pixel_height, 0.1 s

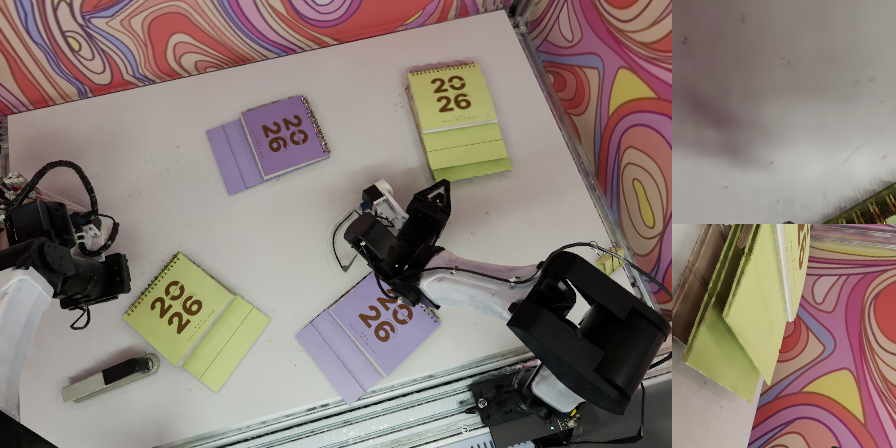R 186 709 271, 52 22 83, 3 -97 24, 34. L -380 752 113, -2 100 5, 96 0 27, 0. Camera 790, 0 96 29, 100 0 0

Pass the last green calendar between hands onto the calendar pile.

R442194081500500499501 L125290017496500499500
